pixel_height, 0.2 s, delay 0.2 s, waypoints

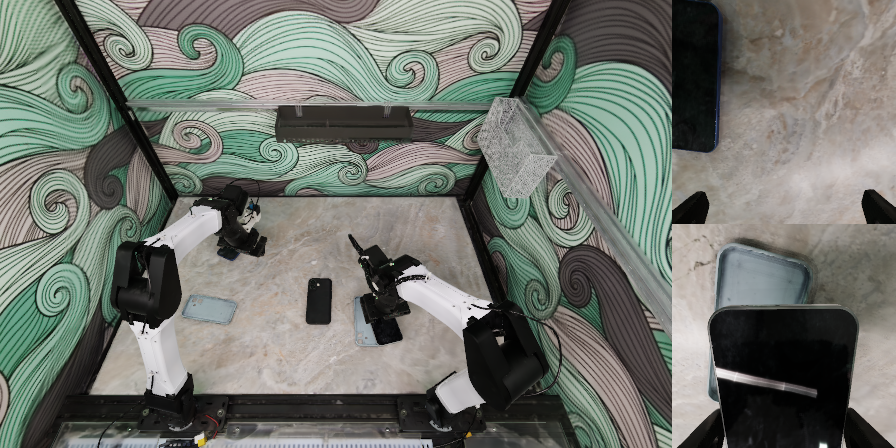R 126 801 360, -1 100 9, 97 -1 23, 71. L -265 784 563, 8 97 24, 95 -1 -31, 92. Camera 883, 0 76 65, 100 0 0

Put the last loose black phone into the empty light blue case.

R376313084504517500485 L242240111507503495501
